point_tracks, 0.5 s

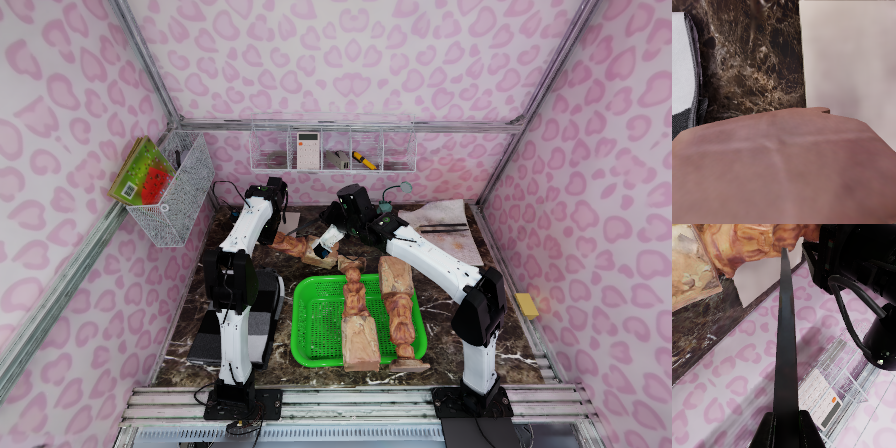R -32 -21 825, -57 -14 81, -66 -52 -55, 15. L -239 39 949, -30 44 84, 14 -85 50, 53. Camera 889, -1 -65 -76
0: (349.7, 222.5, 0.727)
1: (328.9, 220.0, 0.834)
2: (320.9, 213.7, 0.815)
10: (268.8, 219.4, 0.848)
11: (268.1, 226.3, 0.967)
12: (262.4, 245.2, 0.931)

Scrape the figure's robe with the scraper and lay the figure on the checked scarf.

0: (335.8, 221.4, 0.751)
1: (314.7, 218.6, 0.853)
2: (310.1, 215.1, 0.842)
10: (269.7, 219.7, 0.847)
11: (267.4, 231.3, 0.957)
12: (264.7, 240.0, 0.940)
